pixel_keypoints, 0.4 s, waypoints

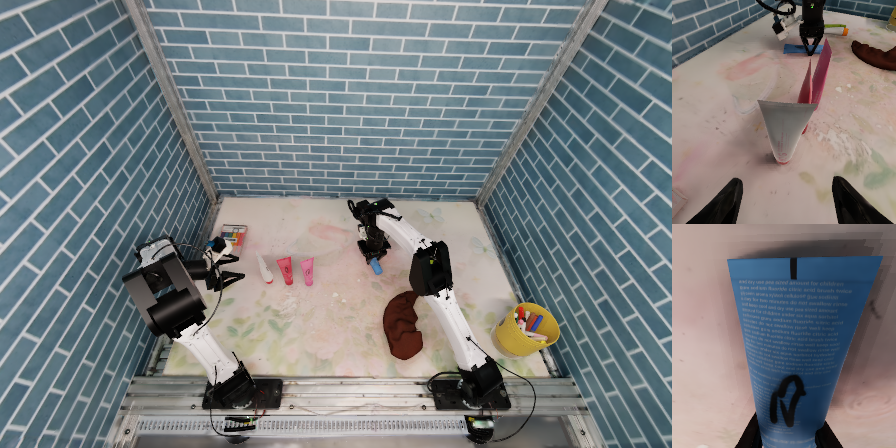R 133 133 1043, 1 72 69, 95 -23 22, 30. L -295 130 859, 79 2 61, 44 67 -60, 63. Camera 893, 3 -64 -77

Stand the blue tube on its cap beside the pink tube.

R541508458532543471541539469 L359569500406579503399552497
